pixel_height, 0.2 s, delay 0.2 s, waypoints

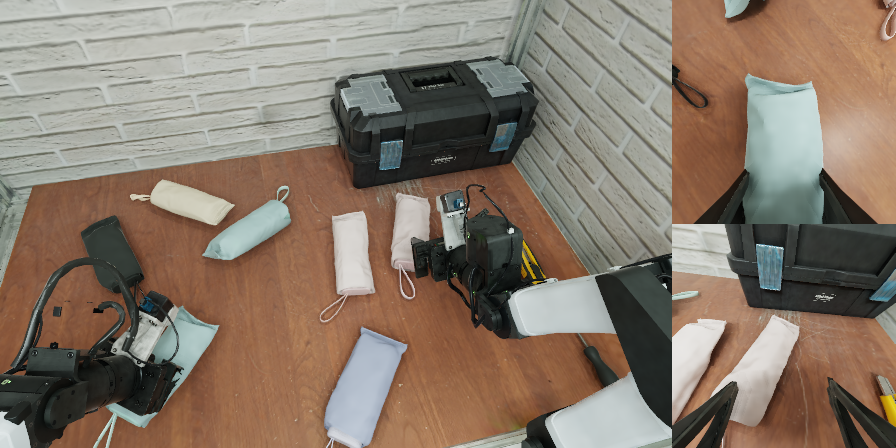R 193 626 473, -18 47 86, 96 -8 25, 94. L -262 638 235, 20 86 47, 92 0 -40, 56. Camera 701, 0 78 63, 100 0 0

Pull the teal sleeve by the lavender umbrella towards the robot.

R440237075 L168369071510545493461
